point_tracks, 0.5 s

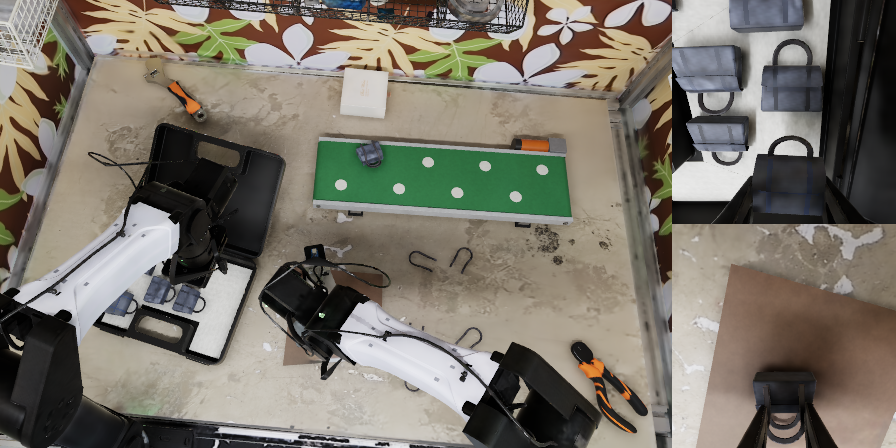R -19 154 838, -5 11 99, 98 -17 7, 26. L -225 70 843, -11 35 93, 31 -88 37, 45. Camera 875, 1 -37 -93
0: (327.3, 322.1, 0.719)
1: (311.3, 318.4, 0.837)
2: (338.5, 313.5, 0.840)
10: (191.3, 243.2, 0.731)
11: (209.9, 248.6, 0.855)
12: (194.3, 283.5, 0.831)

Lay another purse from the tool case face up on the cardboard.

0: (327.2, 322.8, 0.720)
1: (307.3, 319.7, 0.837)
2: (342.4, 313.4, 0.841)
10: (191.0, 242.8, 0.730)
11: (208.6, 250.8, 0.851)
12: (195.6, 280.0, 0.832)
